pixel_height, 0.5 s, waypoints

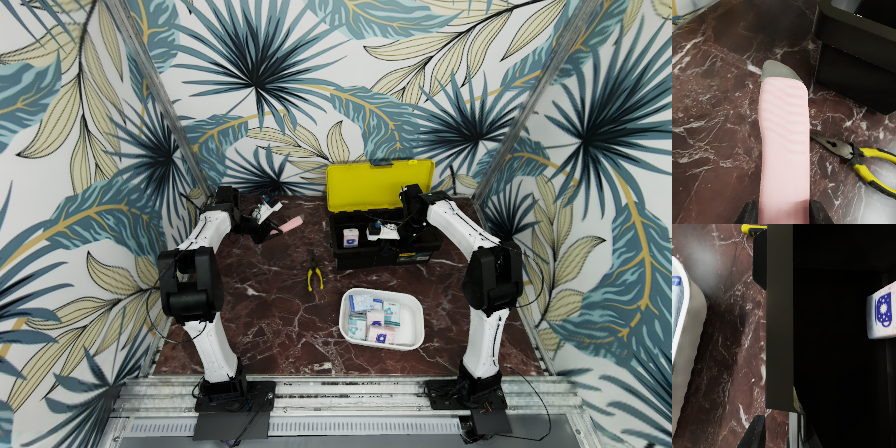R 168 744 492, -50 87 -6, -10 2 100, 16. L -183 733 560, 66 66 36, 57 -13 -81, 27. Camera 880, 1 78 63, 100 -2 0

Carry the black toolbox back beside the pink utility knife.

R384254117503500500484 L277230147500500500487
